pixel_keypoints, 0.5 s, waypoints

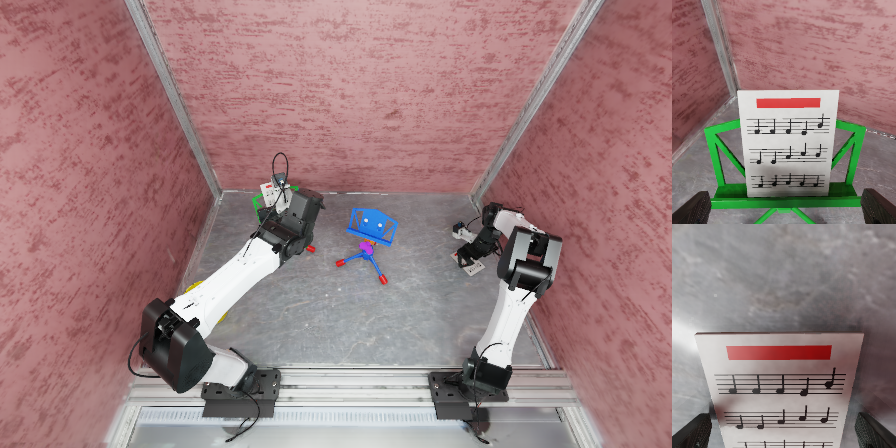R 499 132 1000, -4 63 77, 87 -36 34, 90. L -151 -52 747, -38 -44 81, 91 -30 27, 91. Camera 863, 3 -63 -78

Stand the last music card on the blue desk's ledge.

R647527504621565502643545506 L457500500466463501424482498
